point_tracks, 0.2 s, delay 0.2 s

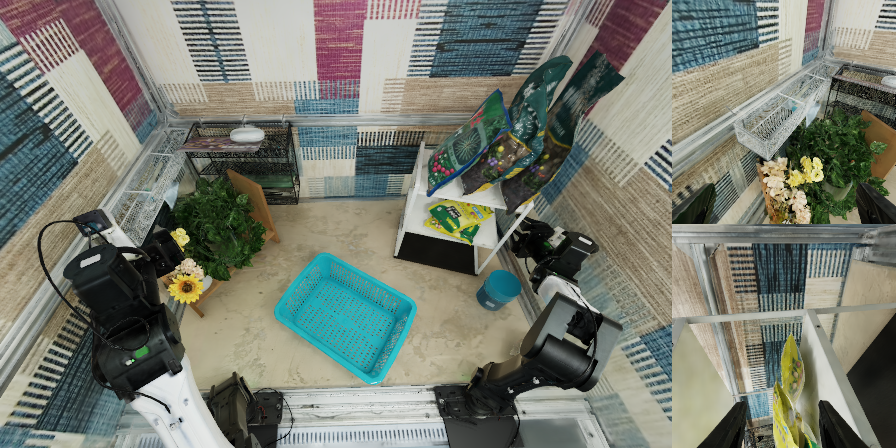R 537 1 842, -12 -65 75, 0 75 66, 51. L -373 34 516, -54 -50 68, 83 -43 34, 94. Camera 895, -1 -63 -78
0: (543.6, 253.7, 0.753)
1: (521.8, 214.9, 0.819)
2: (511.8, 233.0, 0.866)
10: (135.3, 285.2, 0.435)
11: (164.0, 229.1, 0.536)
12: (96.4, 257.4, 0.497)

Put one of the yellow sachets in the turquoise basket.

0: (535.4, 239.7, 0.794)
1: (501.4, 207.4, 0.845)
2: (493.8, 224.2, 0.894)
